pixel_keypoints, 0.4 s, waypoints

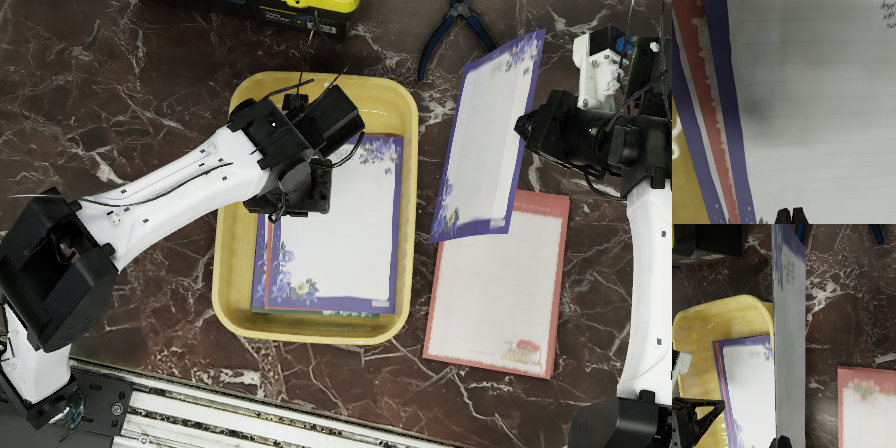R 209 -109 901, -48 -23 85, 80 28 53, 0. L -51 -28 1042, 7 23 97, 100 5 -8, 0. Camera 1078, 0 -21 -98

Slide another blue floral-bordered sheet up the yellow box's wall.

R832267545765244554774257548 L456453553476490548461488548
